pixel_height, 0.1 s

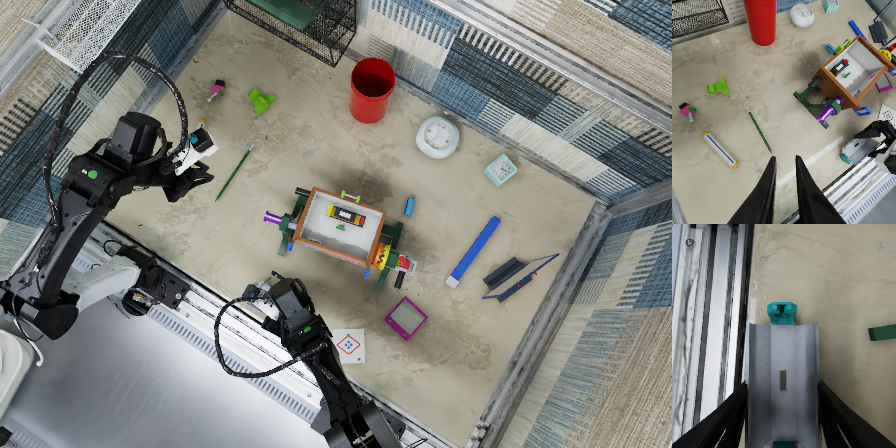R -137 1155 18, -44 87 24, 48 0 88, 67. L -267 946 281, 58 79 20, 47 -12 -88, 19. Camera 1189, 0 98 18, 100 0 0

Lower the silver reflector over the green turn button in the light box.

R274303074499500500459 L205174243500500500499
